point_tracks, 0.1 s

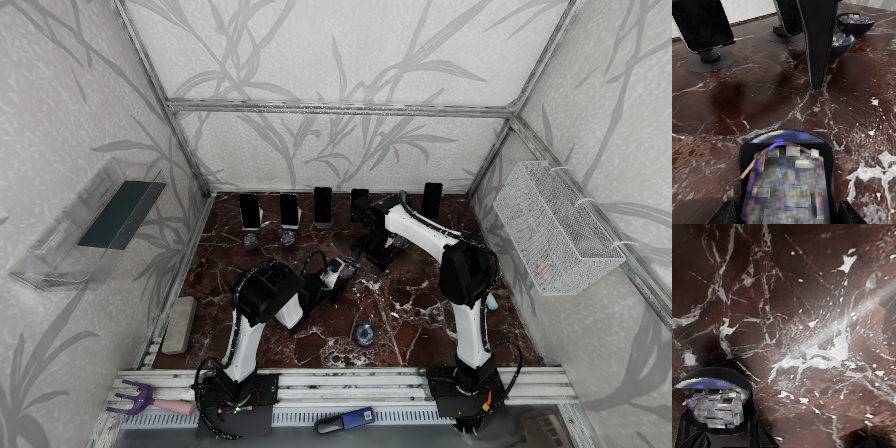R 105 131 881, -11 70 71, 75 52 -41, 84. L 18 171 919, 61 -37 70, 76 52 -39, 57. Camera 854, 3 -63 -78
0: (376.6, 240.2, 0.797)
1: (356.1, 255.5, 0.902)
2: (381.8, 274.4, 0.860)
10: (317.9, 294.4, 0.835)
11: (350.3, 281.7, 0.904)
12: (332.7, 268.1, 0.934)

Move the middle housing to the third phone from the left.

0: (378.0, 250.2, 0.771)
1: (357.2, 263.9, 0.878)
2: (386.0, 280.6, 0.845)
10: (315.7, 293.0, 0.839)
11: (346.9, 279.3, 0.912)
12: (330.1, 267.2, 0.939)
